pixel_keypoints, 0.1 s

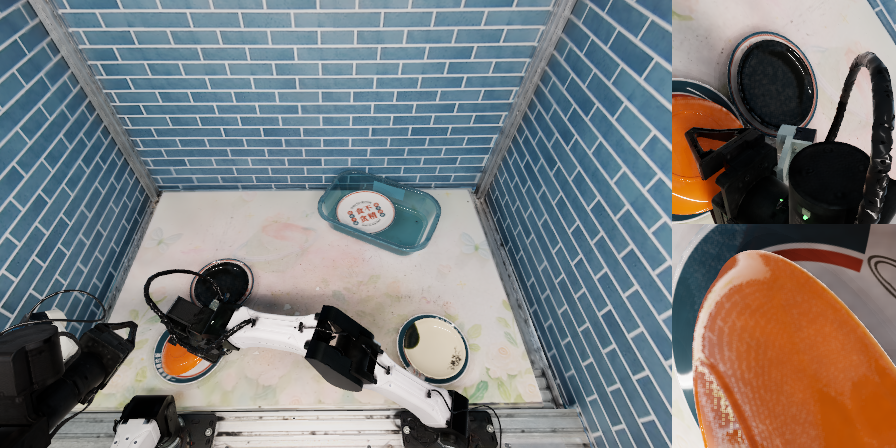R -348 290 841, -55 40 74, 79 55 29, 68. L -368 197 595, -1 -19 98, 62 -77 -14, 46. Camera 893, 0 -63 -77

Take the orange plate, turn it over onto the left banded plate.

R384671489355672496391697492 L236736500299647499277692501
